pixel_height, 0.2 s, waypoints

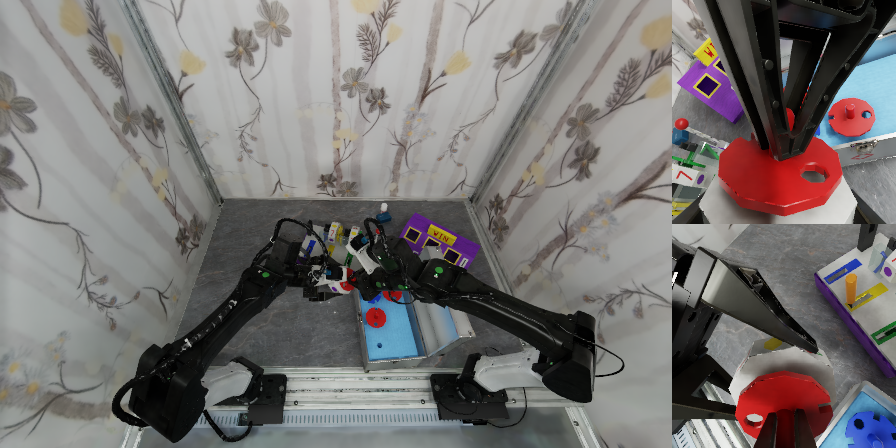R 50 652 346, -64 69 34, 67 28 69, 12. L 10 678 358, 85 50 17, -3 36 -93, 75. Camera 901, 1 77 63, 100 -1 0

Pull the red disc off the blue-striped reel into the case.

R353276264502499504488 L335282206495496506460
